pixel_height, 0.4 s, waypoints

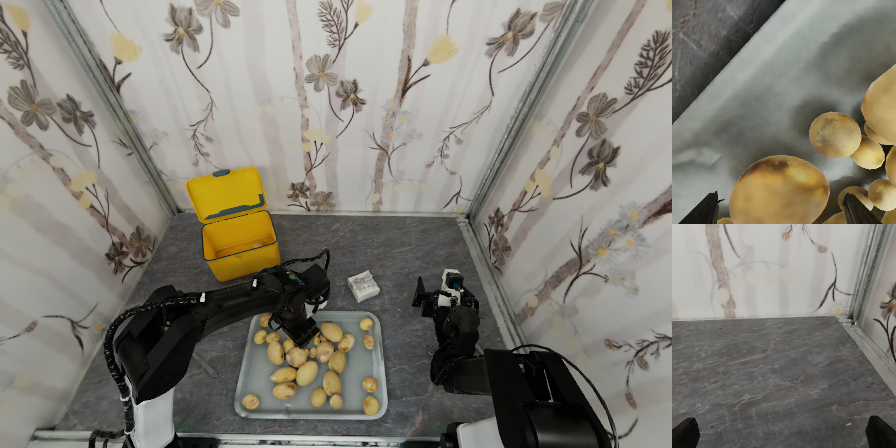R 282 672 406, 11 15 98, 99 -1 -11, 95. L -98 768 310, 1 100 -1, 72 -1 -69, 72. Camera 803, 1 73 68, 100 -1 0

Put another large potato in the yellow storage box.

R438284131 L298334021500500502495
